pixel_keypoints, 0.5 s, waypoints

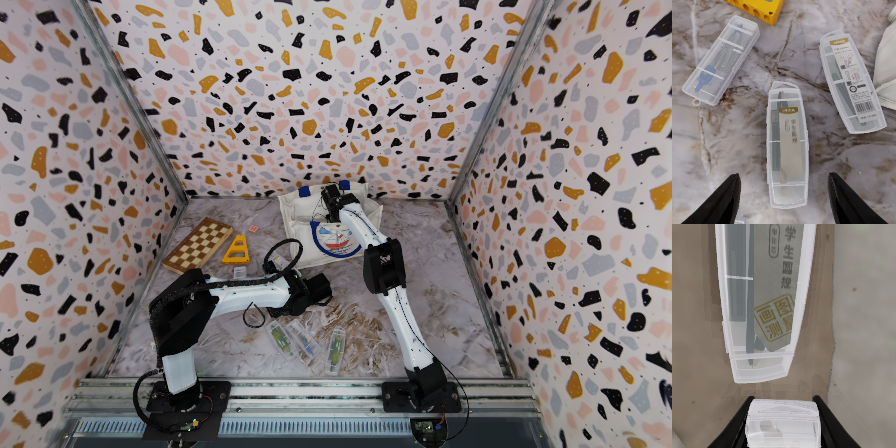R -5 45 1079, -10 43 90, -17 -90 41, 41. L -177 219 884, -41 10 91, 80 -44 41, 64. Camera 884, 2 -65 -76

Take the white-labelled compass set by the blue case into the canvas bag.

R502497503499527505497509500 L453613499457593501430618498
